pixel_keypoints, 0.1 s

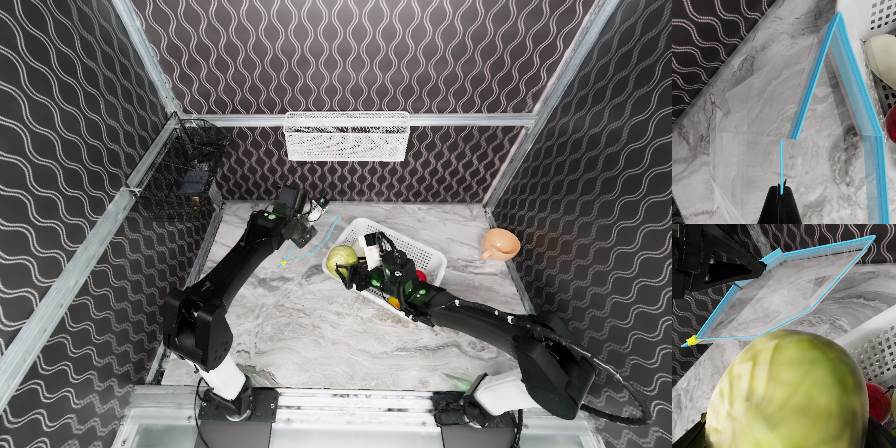R 35 115 792, -71 -24 67, 70 -15 69, 84. L -96 13 845, 15 2 99, 70 71 -12, 1. Camera 884, -1 -64 -77

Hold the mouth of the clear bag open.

R546583500500565506523553497 L456506498470508499467504498
